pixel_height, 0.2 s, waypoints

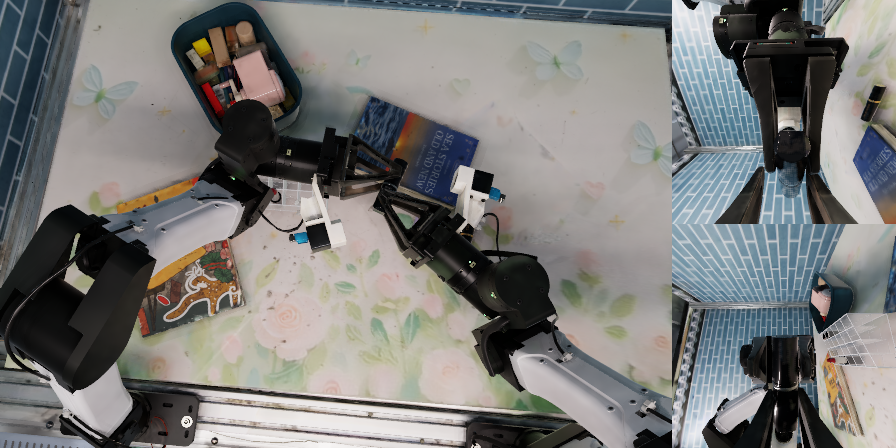R 66 565 163, -73 -1 68, -1 100 0, 19. L 69 560 195, 98 -1 -18, 1 100 1, 36. Camera 750, 0 97 23, 100 0 0

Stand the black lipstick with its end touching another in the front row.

R387201185500500500494 L389177185499500501495
